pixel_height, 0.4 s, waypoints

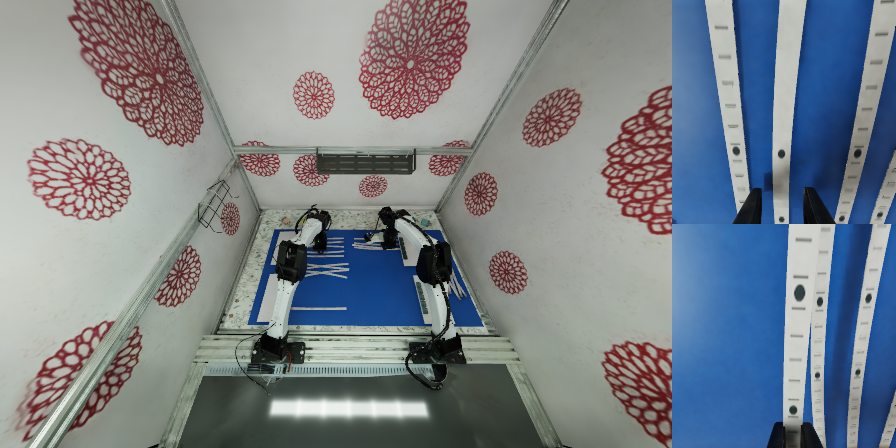R 254 823 547, -1 100 4, 9 -4 99, 8. L -82 857 549, 0 100 0, -1 0 100, 24. Camera 881, 0 76 65, 100 0 0

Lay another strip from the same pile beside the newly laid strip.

R386250033497493499496 L321250026501499499499
